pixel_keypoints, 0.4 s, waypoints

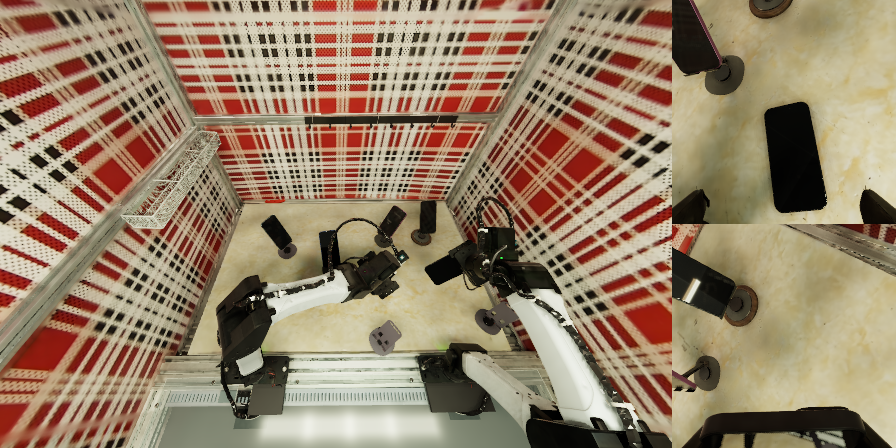R 404 114 642, 23 4 97, 56 82 -16, 71. L 159 162 700, 46 4 89, 54 78 -31, 93. Camera 799, 0 -63 -77

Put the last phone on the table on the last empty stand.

R677607454657587450672608438 L534572596551598567527563593
